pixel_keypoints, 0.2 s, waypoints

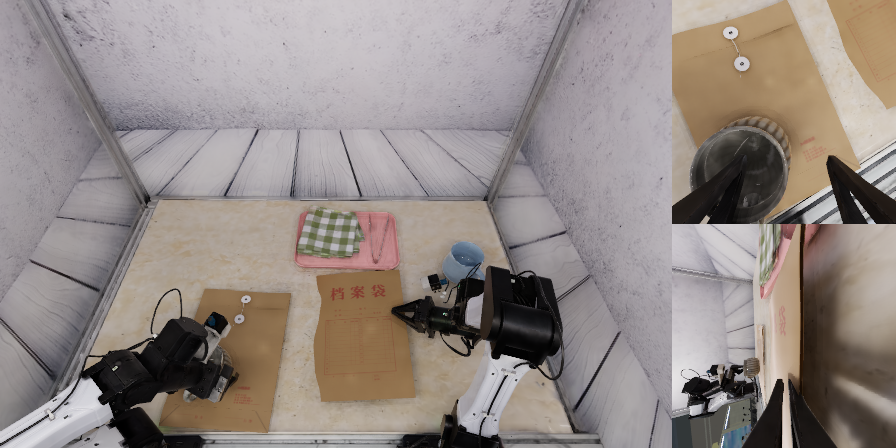R 156 222 934, -86 -4 50, 37 63 68, 4. L -252 309 792, 30 29 91, 88 27 -38, 79. Camera 880, 0 -67 -74

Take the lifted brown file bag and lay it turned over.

R613632469563619478566624473 L333718445395727451356695456
